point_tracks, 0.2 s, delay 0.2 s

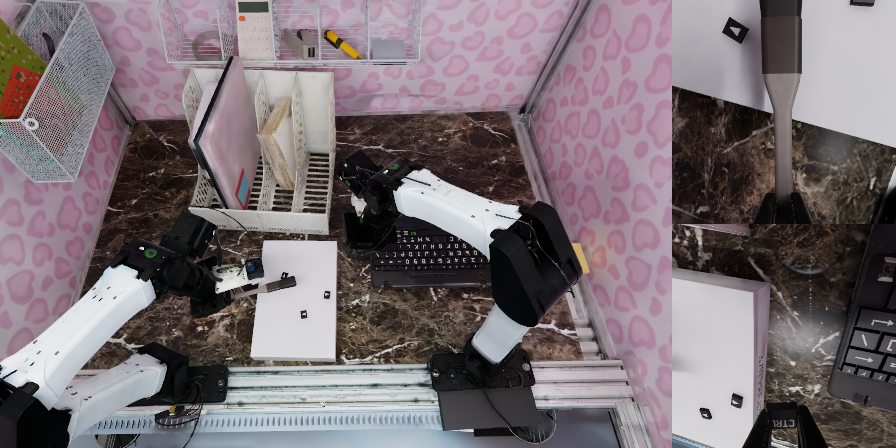R 46 52 850, -24 52 82, 97 3 26, 16. L -214 146 816, 30 38 88, 26 85 -46, 10. Camera 875, -2 -50 -87
0: (376.4, 218.4, 0.751)
1: (350.0, 248.5, 0.846)
2: (366.2, 248.7, 0.855)
10: (193.5, 281.3, 0.711)
11: (230.9, 303.4, 0.809)
12: (228.8, 289.7, 0.823)

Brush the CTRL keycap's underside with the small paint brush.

0: (389.4, 208.0, 0.777)
1: (370.3, 238.7, 0.876)
2: (383.6, 238.4, 0.880)
10: (192.8, 285.9, 0.715)
11: (229.3, 308.3, 0.812)
12: (228.2, 299.1, 0.823)
